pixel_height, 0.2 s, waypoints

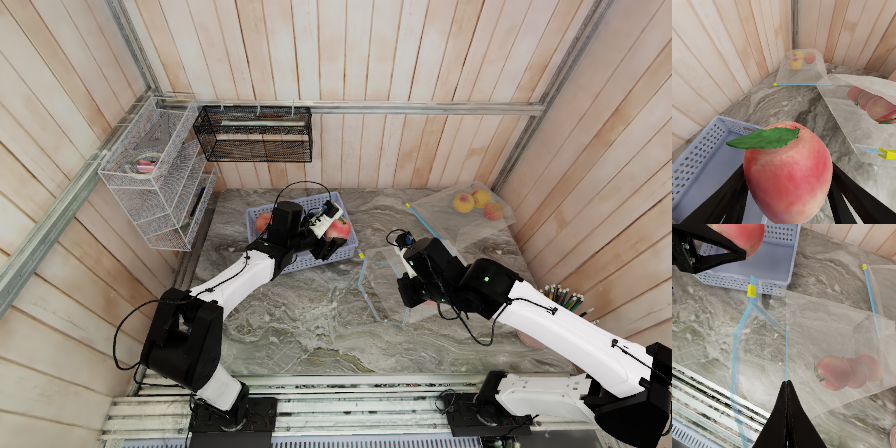R 169 647 354, -24 82 52, 90 -1 43, 1. L 2 668 518, 71 44 56, 58 9 -81, 72. Camera 882, 1 77 63, 100 -1 0

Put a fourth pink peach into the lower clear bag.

R405282235500500500499 L339242239489511492496
